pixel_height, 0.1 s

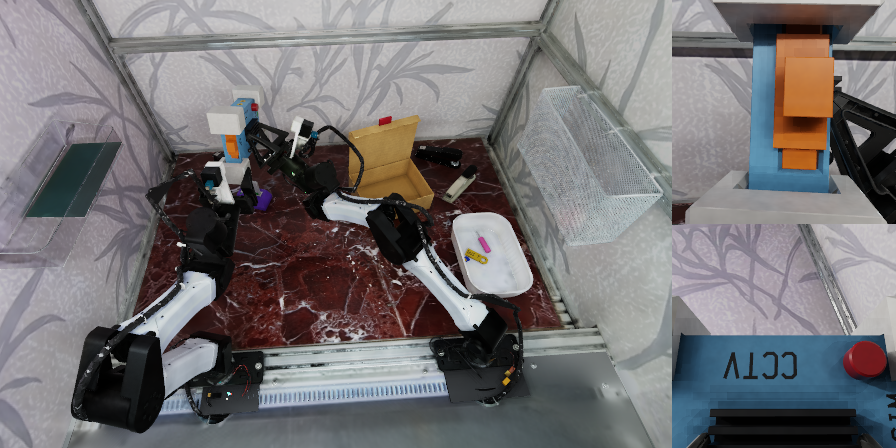R -197 551 644, -69 -67 29, 10 31 95, 64. L -241 579 541, 3 -15 99, 100 -1 -3, 67. Camera 872, -1 82 57, 100 2 0

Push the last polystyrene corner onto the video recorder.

R251137326503493501458 L233168302501500501459
